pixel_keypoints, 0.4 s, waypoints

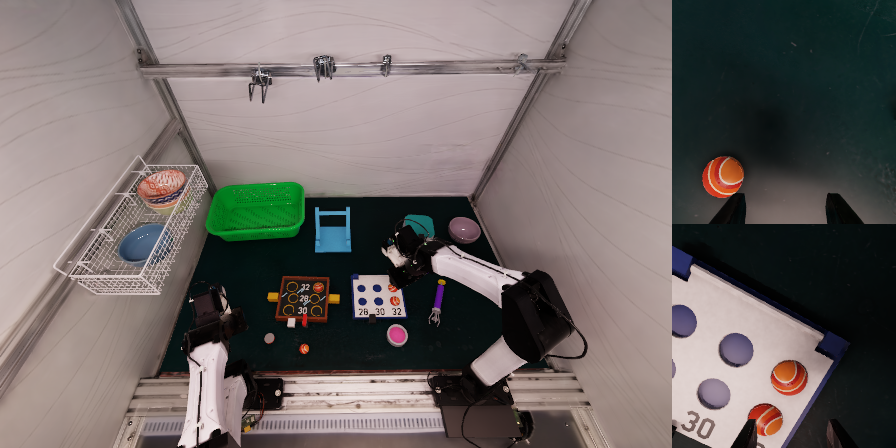R 199 178 876, -13 44 89, 87 -37 31, 41. L -310 288 812, -14 18 97, 93 -32 20, 45. Camera 874, -1 -65 -76

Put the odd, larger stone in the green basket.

R575566500555588502568577498 L373660511396646510370658502
